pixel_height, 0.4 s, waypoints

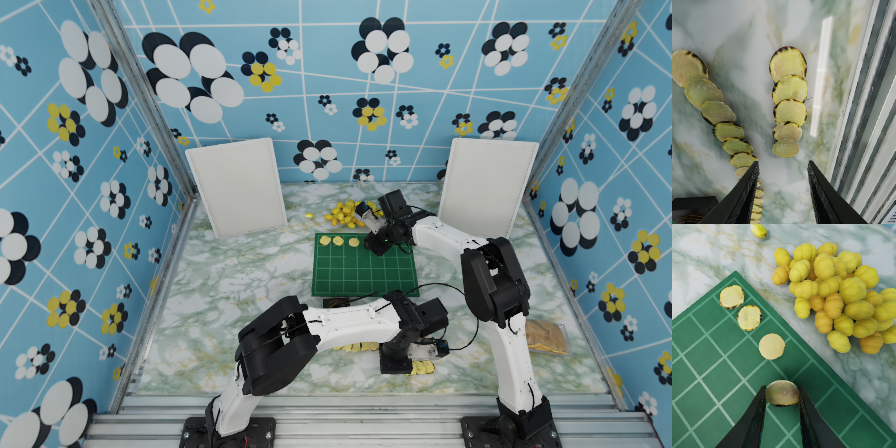R 93 845 605, -40 83 37, 70 1 72, 32. L 125 844 262, 6 100 -2, -1 -2 -100, 49. Camera 882, -1 78 62, 100 1 0

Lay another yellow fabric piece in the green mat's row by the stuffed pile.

R368238028503505502490 L396362032501510503501
